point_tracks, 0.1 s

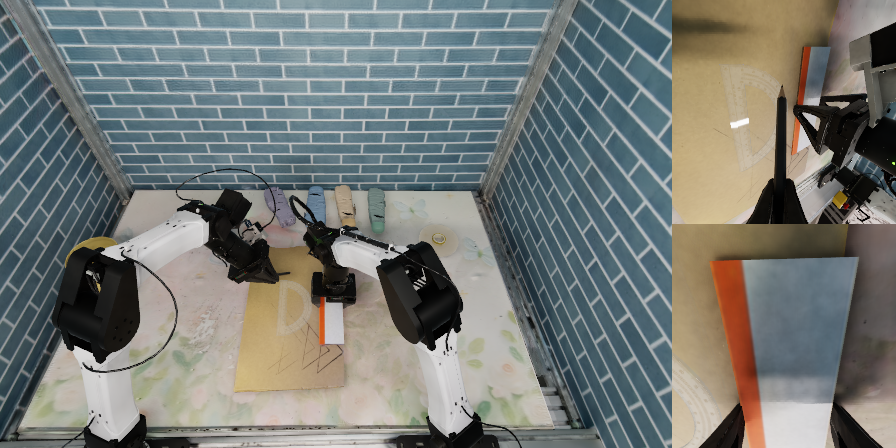R -12 199 947, -9 66 74, 100 4 9, 58. L -146 126 879, 60 57 56, 80 -46 -38, 7. Camera 862, 1 -66 -75
0: (335.8, 276.5, 0.858)
1: (315.7, 302.9, 0.944)
2: (347.0, 303.7, 0.951)
10: (234.2, 250.5, 0.812)
11: (277.2, 275.7, 0.874)
12: (268.8, 280.4, 0.884)

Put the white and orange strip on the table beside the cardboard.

0: (337.9, 274.2, 0.848)
1: (319.6, 301.2, 0.935)
2: (349.2, 301.7, 0.940)
10: (234.2, 250.4, 0.812)
11: (276.1, 276.2, 0.876)
12: (269.8, 279.8, 0.883)
